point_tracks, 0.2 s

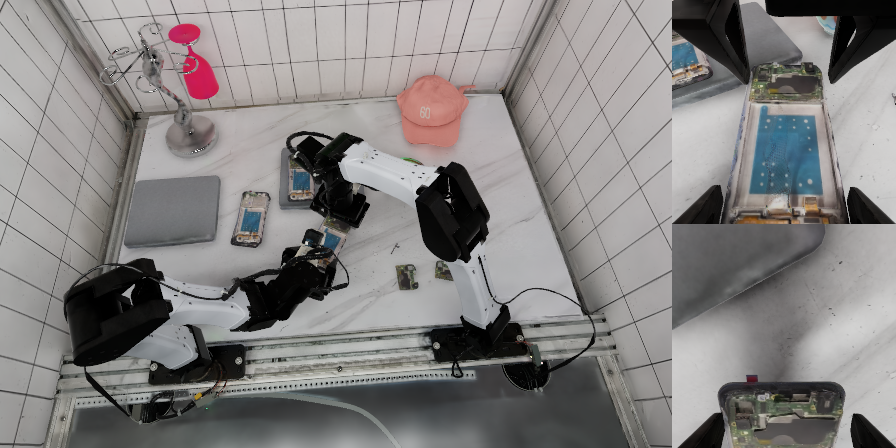R 11 -12 946, 3 47 88, 90 37 -23, 73. L -39 75 905, 38 -44 81, 90 38 -21, 73. Camera 901, -1 -48 -88
0: (339.3, 191.3, 0.840)
1: (323.0, 211.7, 0.957)
2: (358.3, 226.0, 0.935)
10: (294.5, 286.8, 0.807)
11: (337.1, 265.0, 0.895)
12: (300.9, 248.8, 0.915)

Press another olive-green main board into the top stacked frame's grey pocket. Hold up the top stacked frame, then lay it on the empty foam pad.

0: (339.7, 184.1, 0.815)
1: (322.6, 205.5, 0.932)
2: (358.9, 220.3, 0.911)
10: (294.5, 286.6, 0.807)
11: (329.2, 260.8, 0.898)
12: (309.1, 251.8, 0.909)
